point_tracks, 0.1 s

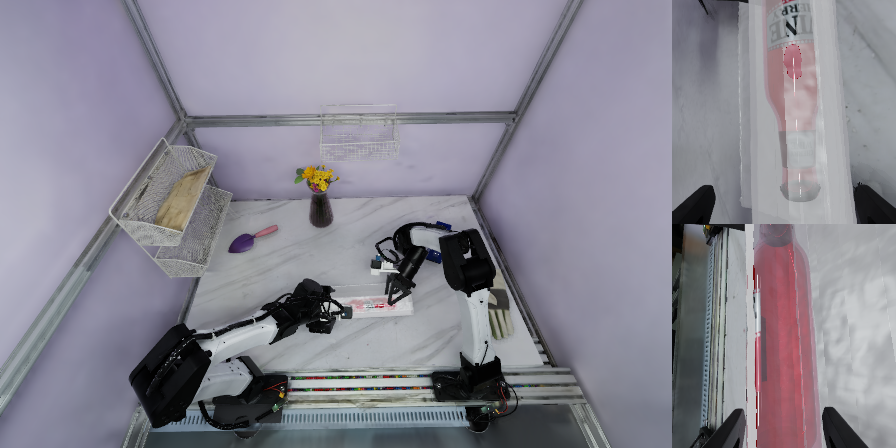R 175 243 897, -51 86 4, 0 -5 100, 51. L -14 257 862, 53 12 84, 1 99 -14, 89. Camera 888, -1 -65 -76
0: (408.9, 267.2, 0.892)
1: (391.9, 302.3, 0.861)
2: (387.6, 295.2, 0.933)
10: (307.7, 311.9, 0.762)
11: (331.5, 324.2, 0.855)
12: (331.4, 288.2, 0.870)

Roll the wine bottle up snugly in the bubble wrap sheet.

0: (408.7, 267.1, 0.894)
1: (391.1, 301.5, 0.868)
2: (387.2, 294.9, 0.932)
10: (308.0, 312.2, 0.775)
11: (332.0, 322.1, 0.870)
12: (331.6, 289.0, 0.881)
